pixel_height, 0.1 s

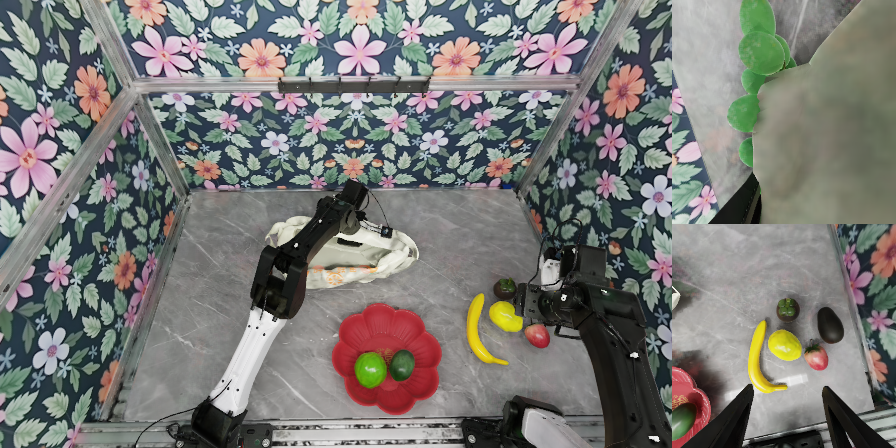R 429 709 348, 11 89 44, 97 0 -24, 69. L 69 854 649, 32 88 34, -21 42 -89, 35. Camera 882, 0 78 63, 100 0 0

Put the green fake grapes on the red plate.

R534306174500500500501 L359235035499500500494
